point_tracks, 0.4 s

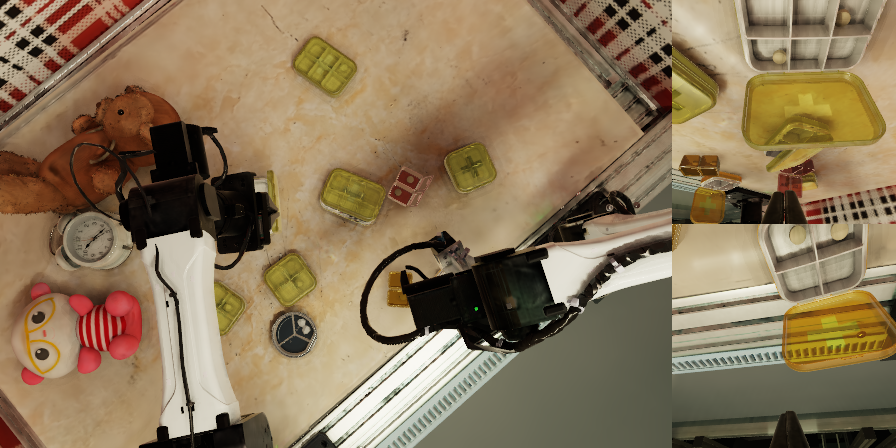R 212 135 733, 20 38 90, 85 -53 4, 0. L -96 -17 744, 42 -3 91, -11 -99 2, 0. Camera 862, 0 -9 -100
0: (490.7, 296.8, 0.624)
1: (478.5, 321.7, 0.732)
2: (490.2, 314.3, 0.733)
10: (218.5, 213.1, 0.635)
11: (269.5, 205.7, 0.744)
12: (270.9, 219.4, 0.743)

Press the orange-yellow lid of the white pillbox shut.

0: (499.9, 300.2, 0.629)
1: (483.9, 321.3, 0.739)
2: (495.5, 314.0, 0.740)
10: (225.3, 209.2, 0.641)
11: (272.8, 202.7, 0.752)
12: (274.3, 216.2, 0.752)
